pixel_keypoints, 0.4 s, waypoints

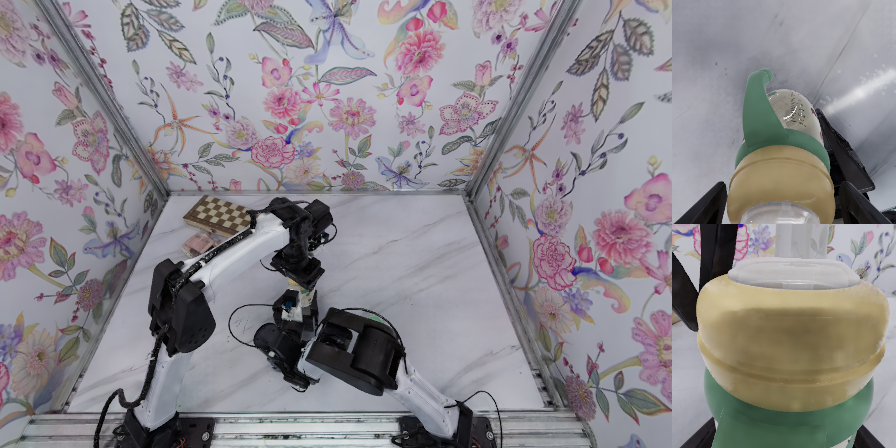R -94 192 825, 15 -70 70, 99 10 -11, 70. L -95 143 773, -2 65 76, 82 44 -36, 73. Camera 798, 0 -64 -77

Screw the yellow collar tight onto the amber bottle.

R455667500453602499481607499 L459540494481575526448585465
